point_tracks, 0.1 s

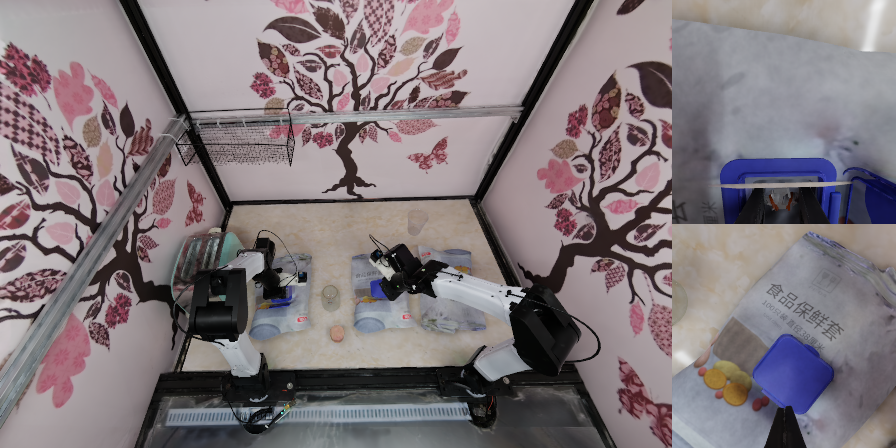R 161 198 890, -28 29 92, 76 -51 40, 0. L -187 244 957, 23 60 77, 14 76 -63, 23. Camera 914, -3 -64 -77
0: (403.8, 281.0, 0.780)
1: (383.0, 286.2, 0.886)
2: (387.2, 282.5, 0.894)
10: (268.6, 278.1, 0.865)
11: (283.1, 298.8, 0.944)
12: (282.9, 287.7, 0.971)

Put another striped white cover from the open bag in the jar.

0: (403.8, 280.9, 0.780)
1: (383.0, 286.1, 0.886)
2: (387.2, 282.4, 0.894)
10: (266.5, 272.6, 0.832)
11: (280.8, 296.1, 0.906)
12: (280.0, 287.0, 0.931)
